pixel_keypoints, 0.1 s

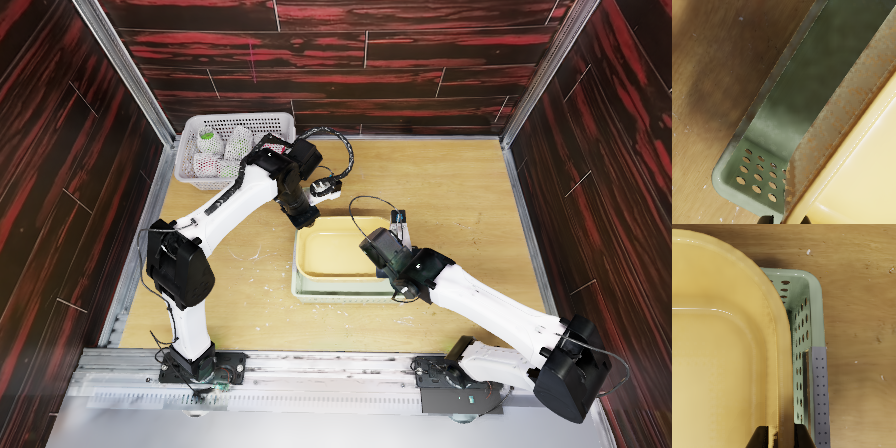R 144 72 835, 9 -16 98, 100 -2 -9, 9. L -69 -5 876, 21 43 88, 53 70 -47, 8. Camera 916, -2 -49 -87

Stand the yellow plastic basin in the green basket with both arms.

R560575555553554547562554548 L459475551477511547473503543
